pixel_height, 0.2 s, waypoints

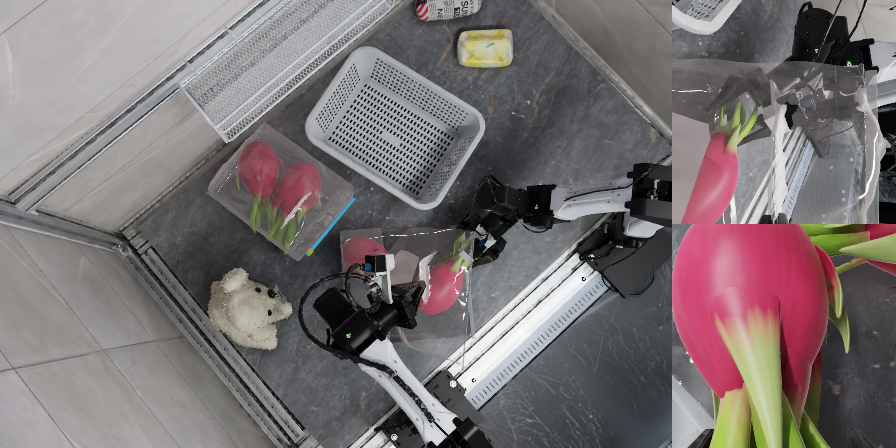R 288 1312 115, -58 58 -57, -70 0 72, 65. L 163 1126 36, 72 44 54, 57 -81 -11, 2. Camera 1351, 0 99 14, 100 0 0

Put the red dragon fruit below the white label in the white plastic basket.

R461255038500500499501 L419287226500500500498
